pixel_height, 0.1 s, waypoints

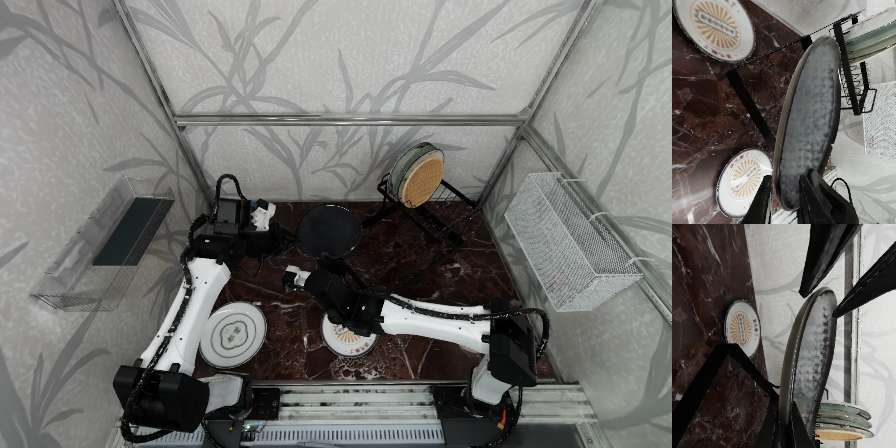R -29 634 410, -21 28 94, 10 -95 31, 6. L -108 602 438, 66 58 47, 67 -74 -3, 18. Camera 897, 0 77 64, 100 0 0

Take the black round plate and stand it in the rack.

R325255276503500503494 L287250280489495500499
